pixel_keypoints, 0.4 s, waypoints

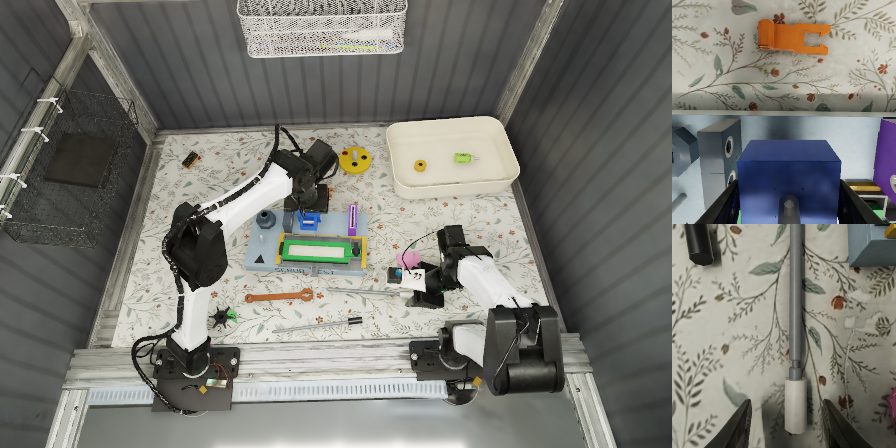R 186 178 967, -47 42 78, 7 -86 51, 50. L -70 -46 1007, 4 24 97, 100 4 -5, 60. Camera 959, -3 -50 -86

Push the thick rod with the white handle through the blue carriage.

R603586520571623521570588516 L469452500481475501467474499
